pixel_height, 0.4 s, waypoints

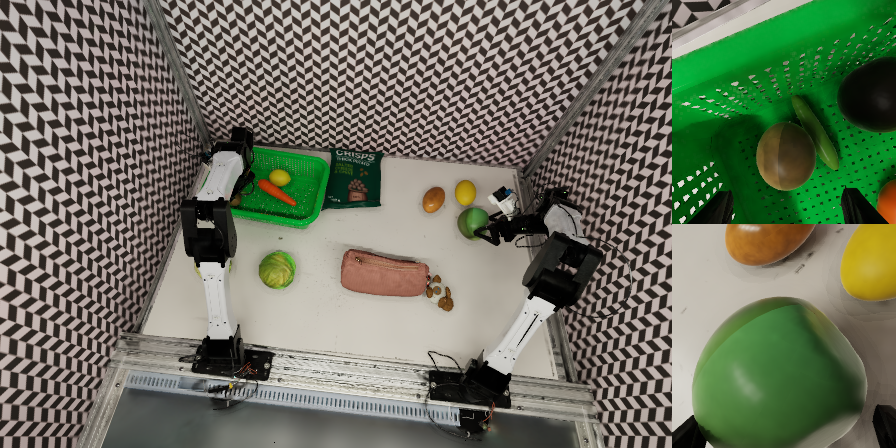R 476 917 541, -58 72 38, 72 22 66, 92. L -302 889 644, -35 91 21, 54 1 84, 63. Camera 978, 2 86 51, 100 -2 0

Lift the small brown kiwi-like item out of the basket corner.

R494219103504498499501 L234196048496503500499
